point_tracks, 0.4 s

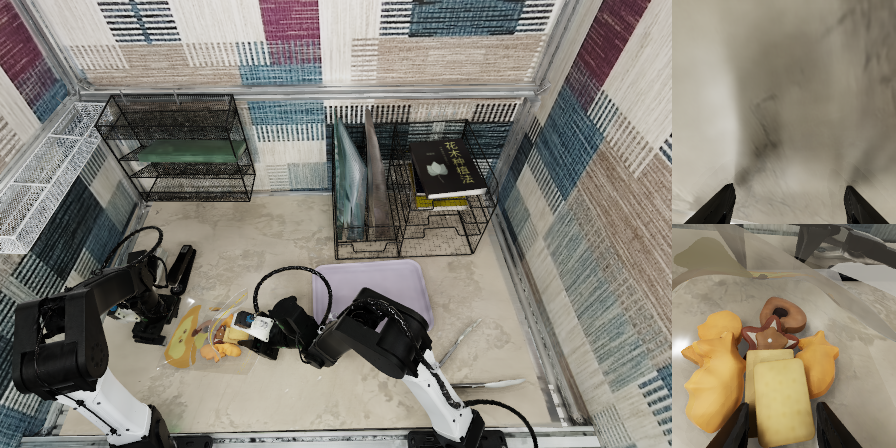R -221 271 920, -88 11 47, 18 -83 53, 44. L -426 264 941, -1 64 77, 12 -77 63, 70. Camera 909, -2 -63 -77
0: (285.8, 335.4, 0.864)
1: (242.2, 347.0, 0.903)
2: (250.2, 321.5, 0.938)
10: (148.9, 306.8, 0.849)
11: (173.8, 312.5, 0.970)
12: (159.5, 346.2, 0.913)

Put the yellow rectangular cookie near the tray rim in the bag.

0: (300.2, 335.4, 0.831)
1: (255.0, 344.9, 0.875)
2: (264.3, 319.2, 0.909)
10: (149.0, 306.8, 0.848)
11: (173.8, 312.5, 0.970)
12: (159.4, 346.2, 0.913)
